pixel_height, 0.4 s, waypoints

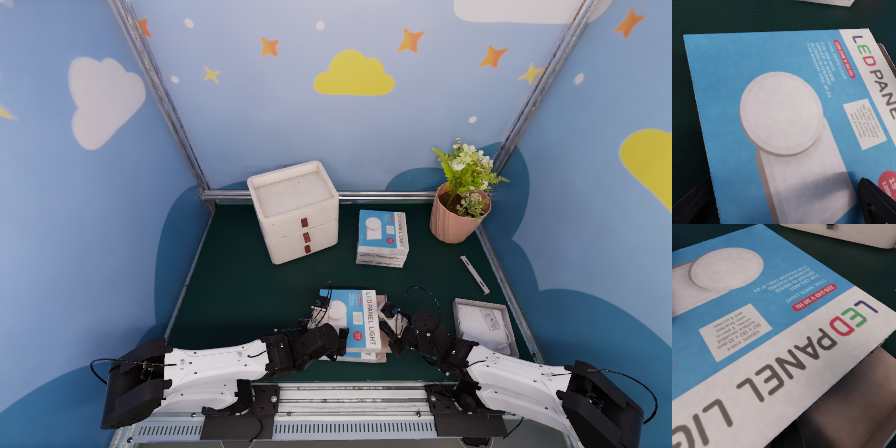R 140 821 308, -68 53 50, 60 1 80, 0. L -4 798 290, 41 67 62, 91 -27 -32, 93. Camera 897, 1 76 65, 100 -1 0

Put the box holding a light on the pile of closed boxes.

R378310137505484510500 L349310165504510484501
